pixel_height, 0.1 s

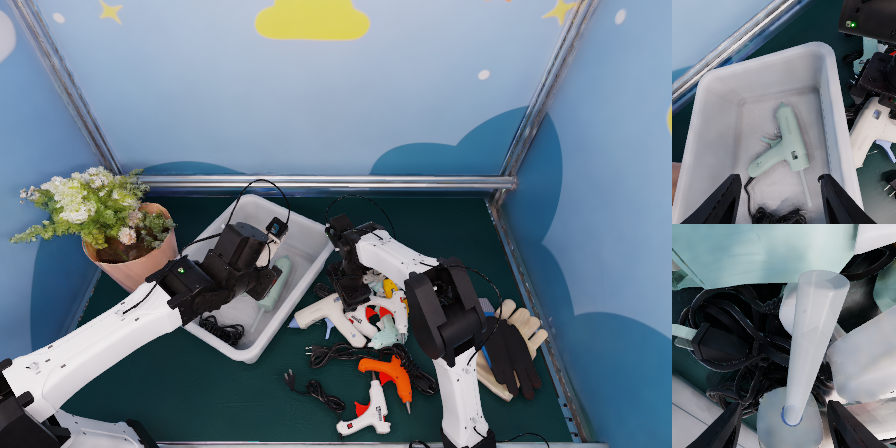R 29 849 495, -15 99 3, 44 10 -89, 63. L -142 653 460, 18 67 73, 81 32 -49, 58. Camera 895, 1 76 65, 100 -1 0

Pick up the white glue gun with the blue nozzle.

R344298044499500500457 L268251295533505504501
